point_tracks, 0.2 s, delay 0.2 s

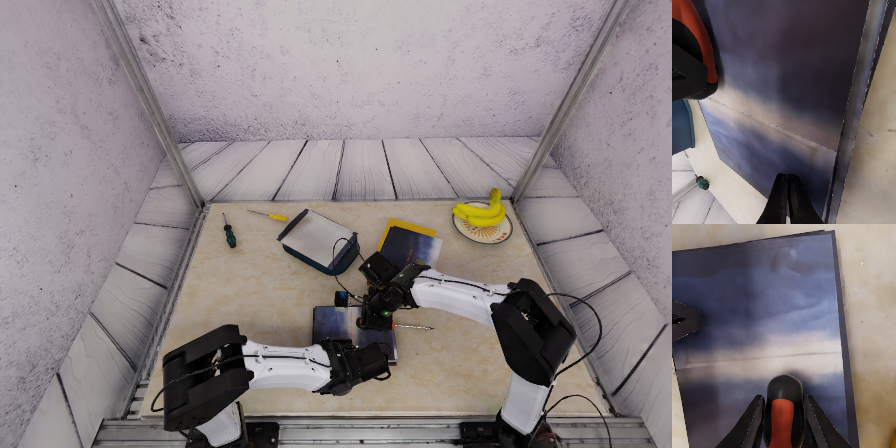R 77 255 880, -35 58 73, 11 -75 65, 29. L 2 321 845, -3 8 100, -1 100 -8, 0. Camera 880, -2 -66 -75
0: (386.5, 302.1, 0.792)
1: (364.7, 329.7, 0.864)
2: (365.8, 312.2, 0.896)
10: (338.5, 367.8, 0.725)
11: (336.8, 355.1, 0.844)
12: (336.8, 347.0, 0.845)

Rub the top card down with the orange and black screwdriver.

0: (410.3, 299.1, 0.767)
1: (390.1, 325.3, 0.846)
2: (390.3, 318.1, 0.860)
10: (339.2, 368.5, 0.727)
11: (338.2, 357.5, 0.845)
12: (338.3, 349.3, 0.847)
